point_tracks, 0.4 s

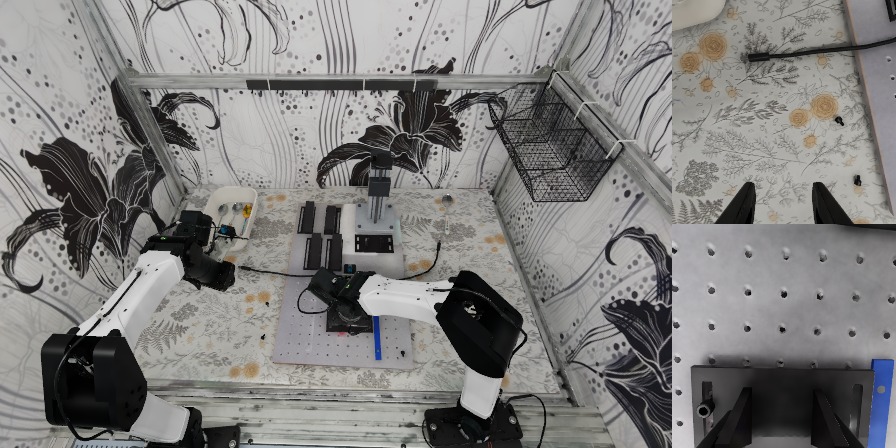R 36 238 878, 2 36 93, 100 1 -2, 52. L -280 138 840, 11 36 93, 95 23 -21, 38. Camera 869, -2 -65 -76
0: (350.6, 309.1, 0.766)
1: (335.8, 314.5, 0.879)
2: (363.5, 314.9, 0.877)
10: (201.0, 267.3, 0.729)
11: (234.5, 282.0, 0.834)
12: (214.1, 275.9, 0.846)

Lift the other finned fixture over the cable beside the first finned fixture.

0: (355.0, 288.2, 0.743)
1: (339.0, 294.8, 0.856)
2: (365.3, 295.7, 0.856)
10: (200.9, 267.4, 0.729)
11: (234.5, 282.0, 0.834)
12: (214.0, 275.9, 0.846)
